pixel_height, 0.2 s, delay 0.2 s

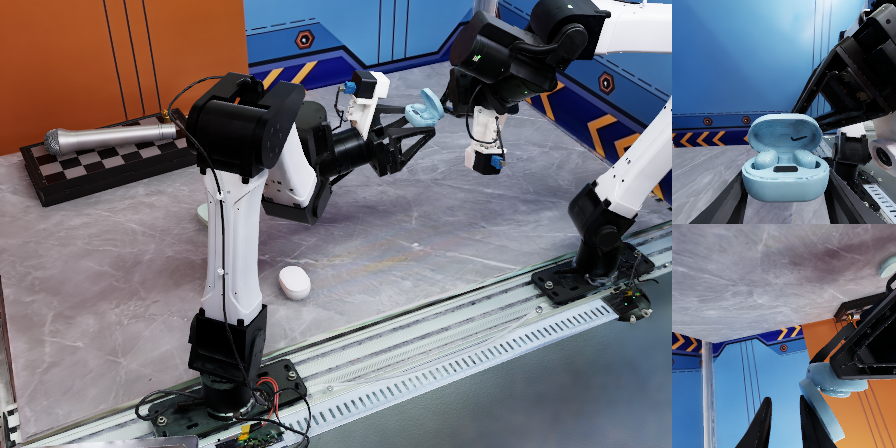R 176 531 975, -40 62 68, -91 -21 -36, 22. L 124 562 970, 92 -19 35, 36 0 -93, 57. Camera 790, 0 61 79, 100 0 0

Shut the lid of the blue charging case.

R440100270500501505501 L417124228500500500489
